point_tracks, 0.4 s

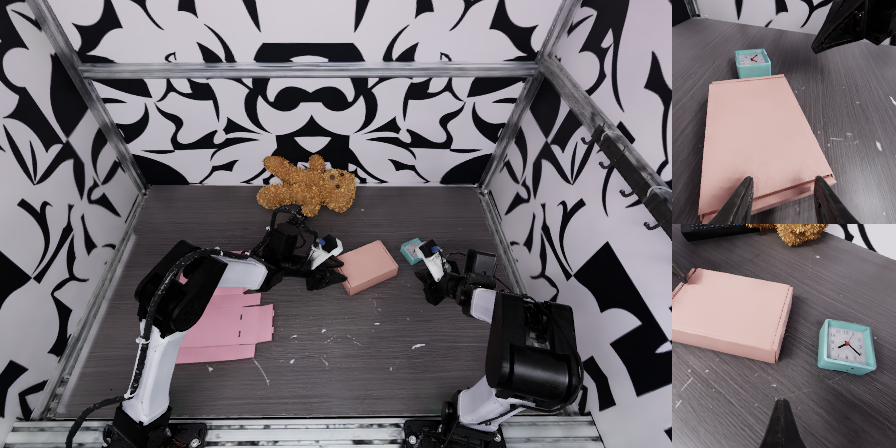R 214 130 930, -50 -13 85, 77 -51 38, 0. L 12 125 953, 90 16 40, 17 72 -67, 45. Camera 878, 1 -63 -78
0: (456.2, 287.4, 0.827)
1: (416.7, 276.6, 0.926)
2: (422.0, 272.2, 0.934)
10: (297.5, 266.0, 0.905)
11: (342.7, 281.5, 0.931)
12: (338.3, 261.6, 0.975)

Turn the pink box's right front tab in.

0: (457.2, 290.2, 0.829)
1: (417.7, 281.6, 0.929)
2: (423.0, 277.4, 0.937)
10: (286.5, 259.7, 0.862)
11: (335.4, 275.7, 0.885)
12: (329.6, 252.5, 0.935)
